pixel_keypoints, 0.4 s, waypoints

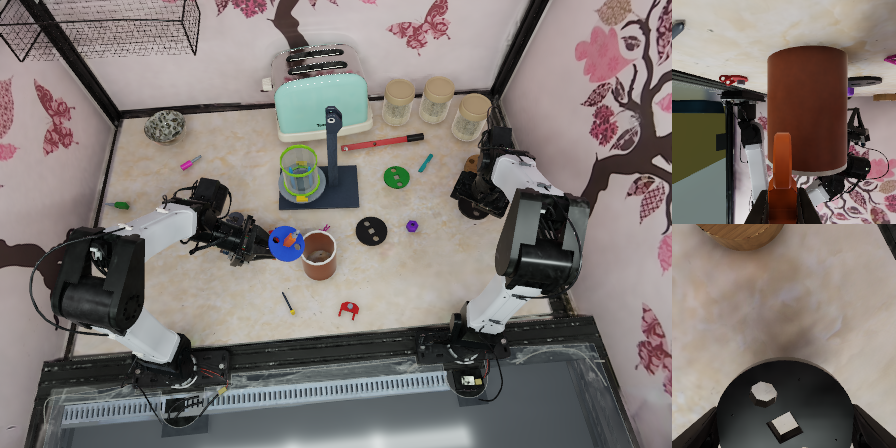R 348 -52 977, 13 26 96, 87 44 -24, 81. L -130 61 872, 90 31 30, 16 -88 45, 14. Camera 915, -1 -45 -89

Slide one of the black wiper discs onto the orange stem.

R615454359579467365604471398 L389516500443534497441547504
